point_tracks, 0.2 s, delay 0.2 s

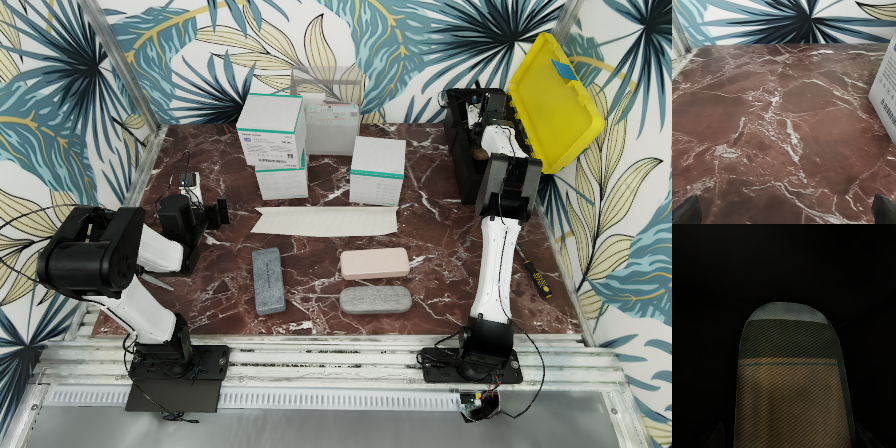R 423 -262 1144, 18 -16 97, 96 -20 -21, 68. L -331 -62 951, -4 -58 82, 100 -2 3, 95. Camera 832, -1 -56 -83
0: (482.8, 135.2, 1.027)
1: (459.9, 141.6, 1.153)
2: (490.0, 134.5, 1.135)
10: (192.2, 227.0, 0.853)
11: (228.2, 199.0, 0.952)
12: (182.2, 199.8, 0.949)

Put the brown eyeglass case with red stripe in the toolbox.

0: (487.3, 134.5, 0.999)
1: (460.6, 141.1, 1.123)
2: (490.7, 135.7, 1.112)
10: (192.2, 227.0, 0.852)
11: (228.2, 199.0, 0.952)
12: (182.2, 199.8, 0.949)
